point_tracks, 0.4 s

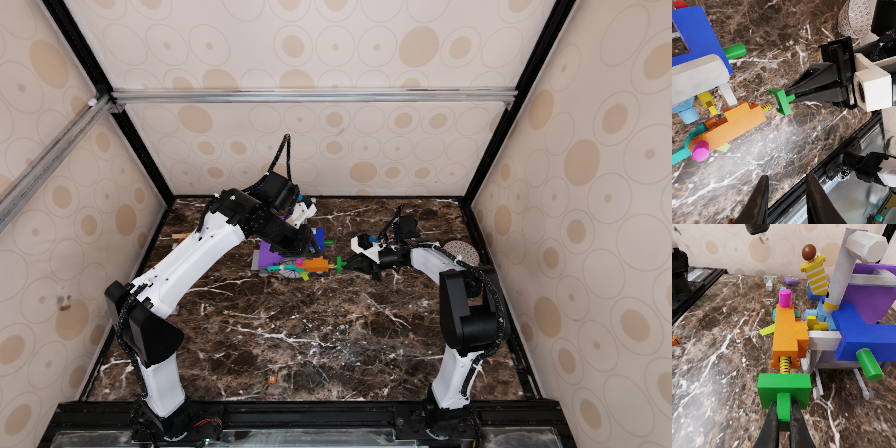R 30 112 862, -95 19 23, -2 -81 59, 8. L -58 70 761, 56 45 69, 79 -6 -60, 27. Camera 888, 1 -64 -77
0: (390.2, 257.8, 0.834)
1: (347.0, 269.5, 0.854)
2: (346.6, 260.4, 0.870)
10: (277.8, 231.6, 0.678)
11: (319.3, 252.9, 0.747)
12: (305.0, 253.0, 0.775)

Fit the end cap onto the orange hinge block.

0: (388.4, 257.0, 0.835)
1: (344.9, 267.3, 0.853)
2: (344.6, 260.3, 0.866)
10: (277.8, 231.6, 0.678)
11: (319.4, 252.9, 0.747)
12: (305.0, 253.0, 0.775)
